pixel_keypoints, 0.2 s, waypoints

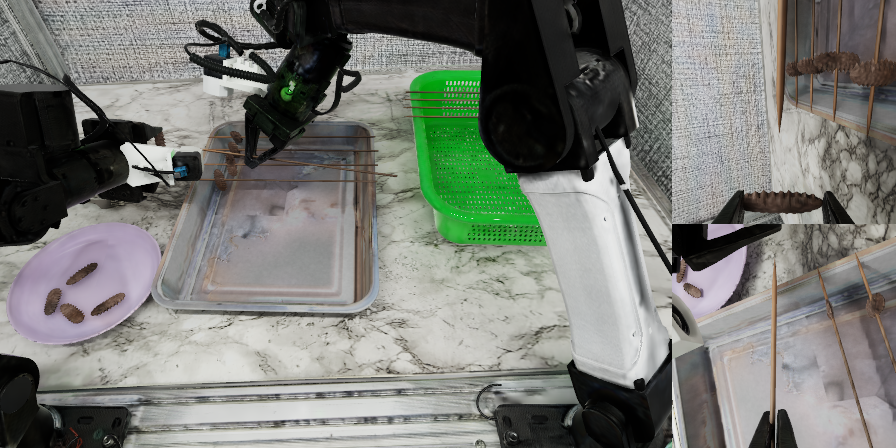R -113 -91 573, -56 65 52, 29 -43 85, 2. L -260 -111 602, 24 -39 89, -2 91 41, 45. Camera 500, -2 -66 -75

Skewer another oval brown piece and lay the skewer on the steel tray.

R455296510408403513413398506 L263423500330412495322351493
